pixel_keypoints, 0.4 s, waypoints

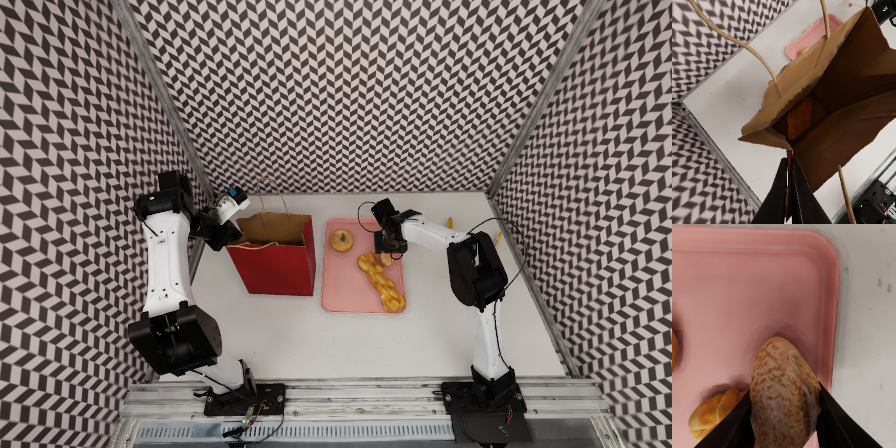R 176 84 1019, 2 34 94, 100 -1 -2, 53. L -257 27 766, 38 20 90, 73 54 -42, 2. Camera 879, -1 -63 -78

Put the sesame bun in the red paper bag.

R557503424539519431557517437 L365504501403519502400515498
